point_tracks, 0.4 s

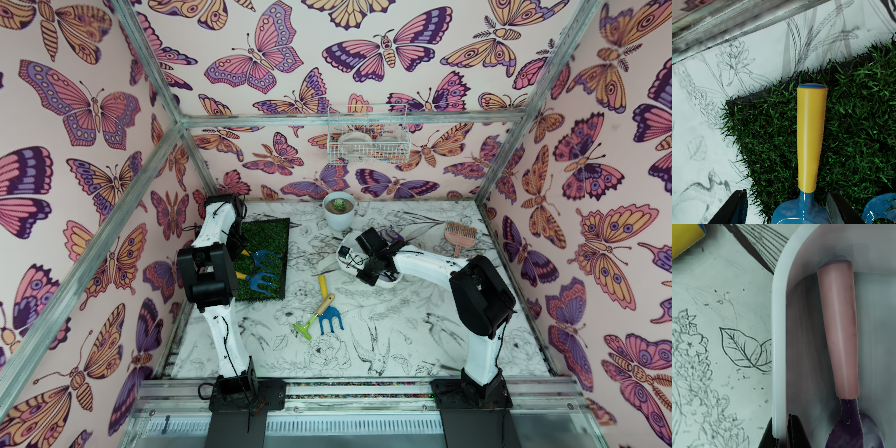R 91 168 953, -26 35 90, 45 -78 43, 3. L -354 127 920, -27 75 60, 28 -54 79, 43. Camera 905, -1 -63 -77
0: (376.1, 265.2, 0.845)
1: (361.1, 275.7, 0.948)
2: (363.8, 270.0, 0.958)
10: (230.6, 236.2, 0.847)
11: (234.6, 256.4, 0.945)
12: (223.4, 268.8, 0.895)

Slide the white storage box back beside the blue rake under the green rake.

0: (356.8, 267.7, 0.841)
1: (345.9, 275.4, 0.950)
2: (349.5, 271.0, 0.957)
10: (230.6, 236.2, 0.847)
11: (234.6, 256.5, 0.945)
12: (223.4, 268.8, 0.895)
